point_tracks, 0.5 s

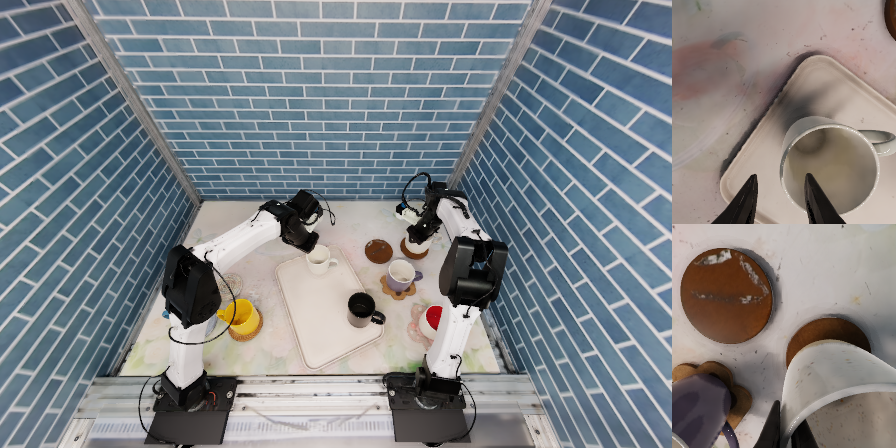R 276 56 854, -17 50 85, 78 -47 43, 7. L -97 73 808, 16 39 91, 86 39 -32, 35. Camera 801, 1 -64 -77
0: (429.1, 222.8, 0.752)
1: (410.0, 241.4, 0.848)
2: (414.9, 237.7, 0.860)
10: (296.9, 232.7, 0.699)
11: (314.3, 248.7, 0.799)
12: (301.1, 242.0, 0.816)

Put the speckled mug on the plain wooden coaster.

0: (427.9, 224.9, 0.770)
1: (410.1, 241.9, 0.869)
2: (413.6, 239.2, 0.877)
10: (299.0, 236.9, 0.722)
11: (316.5, 251.1, 0.823)
12: (303.3, 244.4, 0.841)
